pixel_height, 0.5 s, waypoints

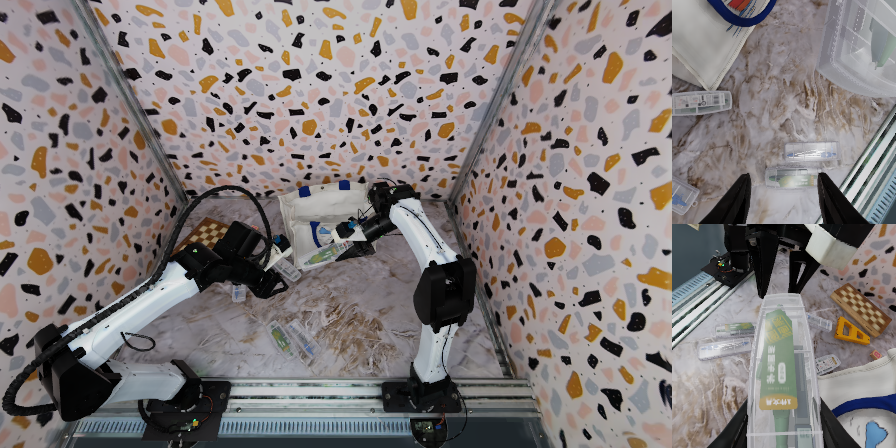R 13 629 446, -81 55 -22, -41 -24 88, 41. L -139 675 378, 50 82 26, 67 -18 -73, 49. Camera 884, 1 76 65, 100 -2 0

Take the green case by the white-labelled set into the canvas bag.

R336187349545531517493 L273302144447410505499
